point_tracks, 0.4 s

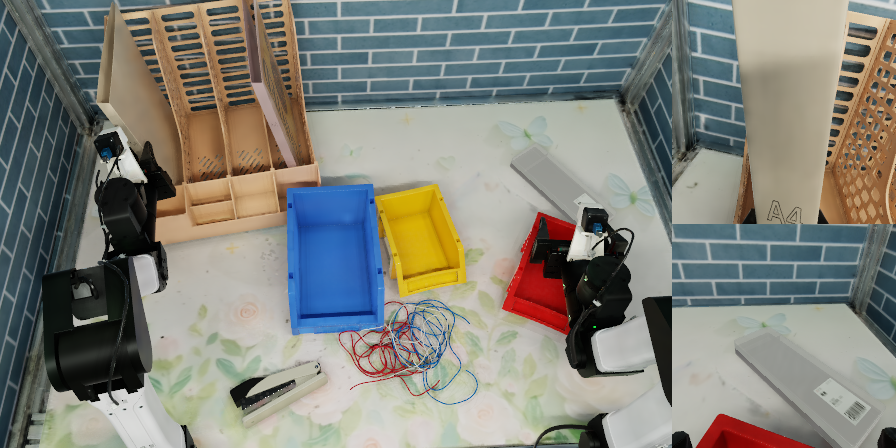R 394 3 1007, 12 -75 65, 99 5 -13, 88. L -325 -122 1010, -14 -81 58, 97 -22 -8, 20. Camera 979, -1 -52 -85
0: (583.2, 284.6, 0.929)
1: (539.2, 224.0, 1.014)
2: (607.0, 227.3, 1.000)
10: (137.6, 207.6, 0.941)
11: (152.5, 148.0, 1.009)
12: (129.7, 153.6, 1.012)

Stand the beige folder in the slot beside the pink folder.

0: (583.1, 284.5, 0.929)
1: (539.2, 224.0, 1.014)
2: (607.0, 227.3, 1.000)
10: (136.4, 206.8, 0.937)
11: (145.0, 146.7, 1.002)
12: (133.6, 149.5, 1.003)
